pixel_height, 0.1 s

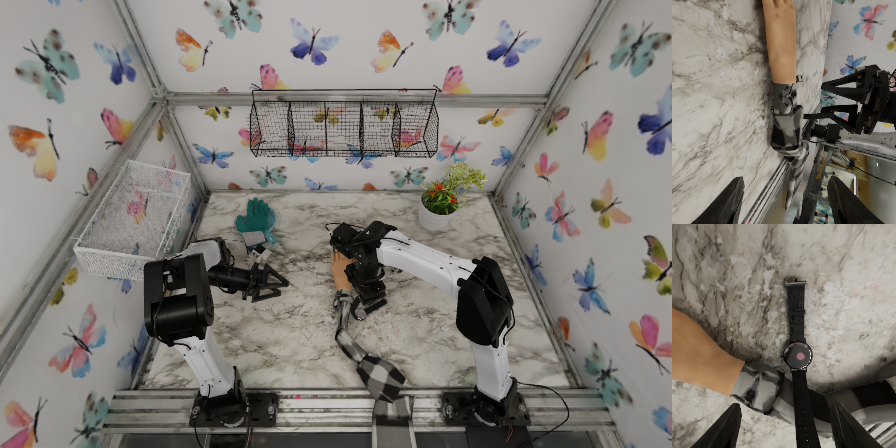R 83 775 384, 0 100 -1, 42 -1 -91, 66. L -147 765 393, 91 42 0, 42 -91 1, 59. Camera 881, 1 78 63, 100 -1 0

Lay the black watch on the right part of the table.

R363293104499500499499 L279288116500500500501
